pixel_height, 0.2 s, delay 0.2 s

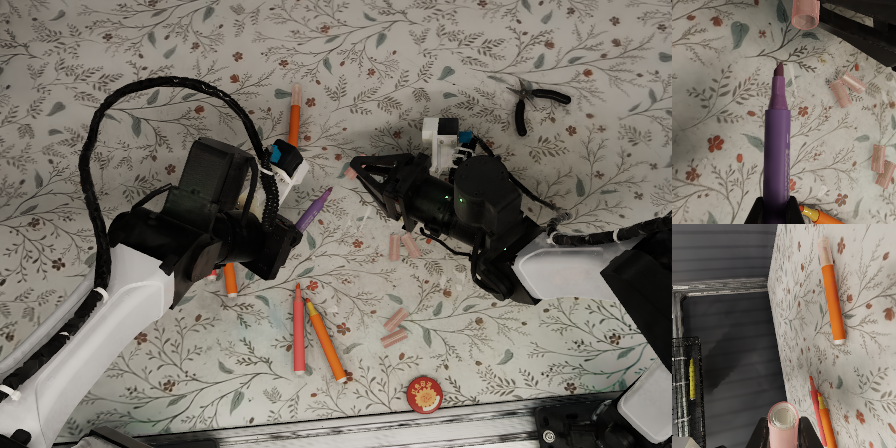R 29 741 304, -81 26 52, 20 97 -16, 14. L -64 745 215, 50 83 24, 77 -30 -56, 14. Camera 849, -1 96 30, 100 1 0

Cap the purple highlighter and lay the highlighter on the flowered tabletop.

R361175106499502500486 L295236113501507496486
